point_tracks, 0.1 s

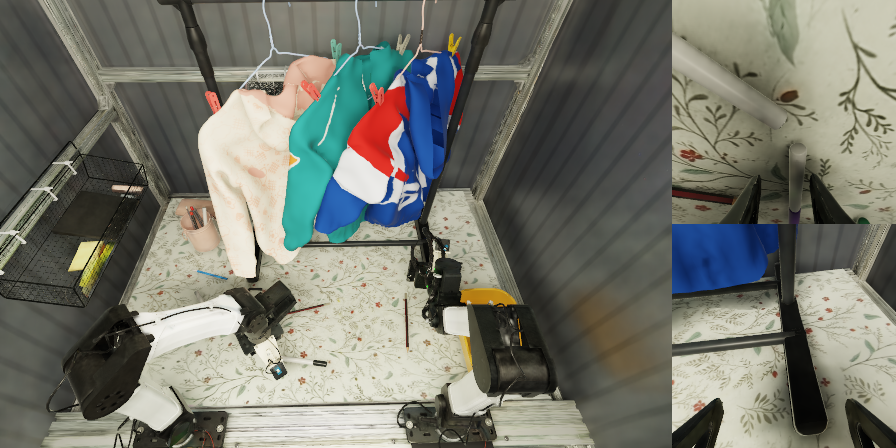R 269 110 949, 8 -42 91, 99 10 -4, 92. L -190 306 868, -6 53 84, -84 43 -33, 33. Camera 889, -1 -64 -77
0: (438.2, 287.1, 0.840)
1: (410.2, 260.4, 0.951)
2: (449.2, 264.5, 0.947)
10: (257.2, 328.3, 0.767)
11: (254.4, 346.0, 0.860)
12: (272.9, 334.9, 0.877)

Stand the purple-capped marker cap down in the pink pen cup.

0: (438.2, 287.1, 0.840)
1: (410.2, 260.3, 0.951)
2: (449.2, 264.4, 0.947)
10: (257.6, 331.5, 0.777)
11: (253.6, 349.5, 0.867)
12: (272.2, 338.3, 0.887)
